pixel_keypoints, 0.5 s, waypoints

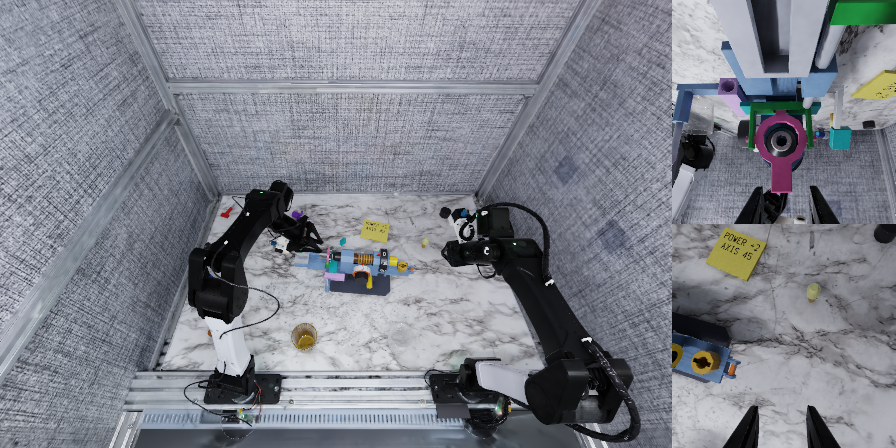R 326 81 800, -18 10 98, 98 -10 19, 30. L -53 67 843, 71 49 51, 9 -78 62, 29. Camera 878, 0 -63 -78

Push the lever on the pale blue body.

R597512587558528534568522559 L443496478477515483474539475
